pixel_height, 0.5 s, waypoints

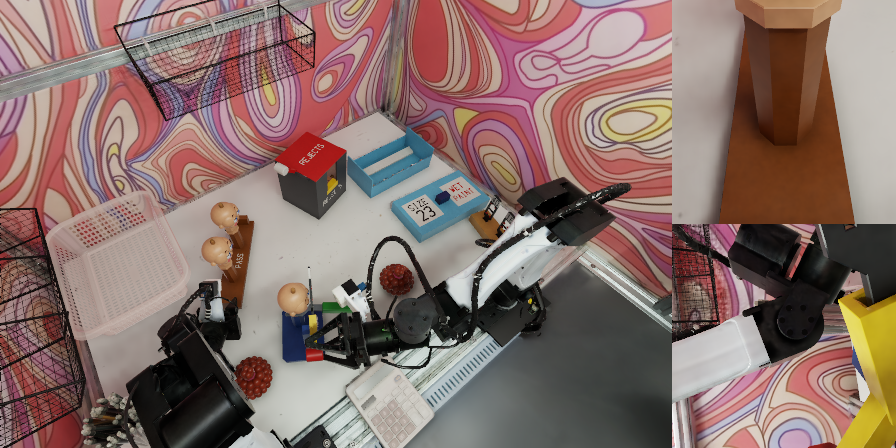R -41 621 176, -98 16 -11, 17 99 -4, 55. L -271 774 324, -1 46 89, 100 -1 2, 36. Camera 805, -1 81 58, 100 1 0

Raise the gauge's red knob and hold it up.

R316342202496500503501 L226303031500500500464
